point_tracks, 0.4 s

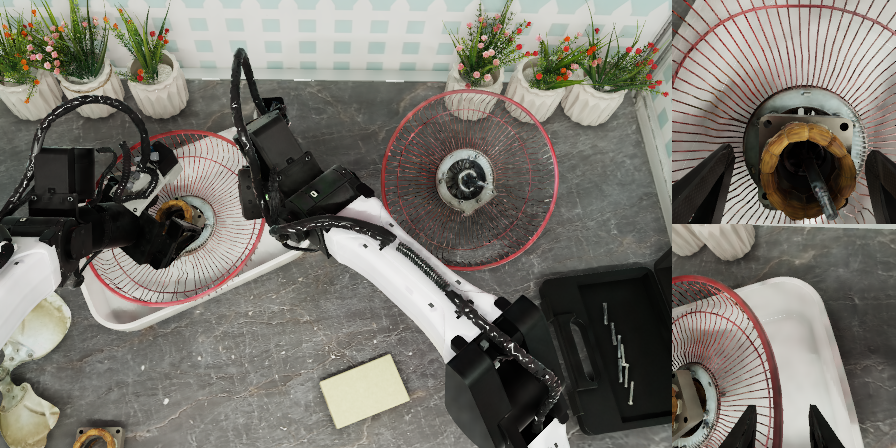R -100 -57 857, -35 -17 92, 93 -14 33, 36. L -232 -9 861, 46 -10 88, 76 55 -33, 83. Camera 867, 2 -43 -90
0: (288.7, 193.5, 0.746)
1: (245.0, 185.5, 0.847)
2: (283.8, 180.6, 0.866)
10: (103.8, 226.4, 0.755)
11: (196.6, 238.0, 0.844)
12: (147.0, 197.6, 0.878)

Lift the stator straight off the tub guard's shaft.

0: (286.9, 191.6, 0.742)
1: (253.4, 182.2, 0.848)
2: (268.8, 180.2, 0.856)
10: (105.9, 228.7, 0.758)
11: (188.6, 233.5, 0.853)
12: (157.6, 208.3, 0.876)
